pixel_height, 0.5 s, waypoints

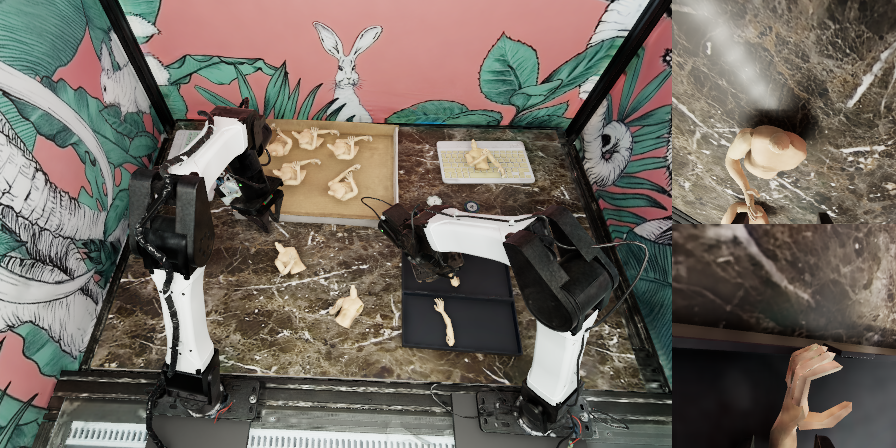R 239 807 403, 48 85 24, 85 -52 14, 26. L -149 727 467, 19 95 -25, 49 13 86, 32. Camera 831, -1 84 54, 100 1 0

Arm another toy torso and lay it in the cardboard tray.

R447264023502500499501 L270223104500500500501
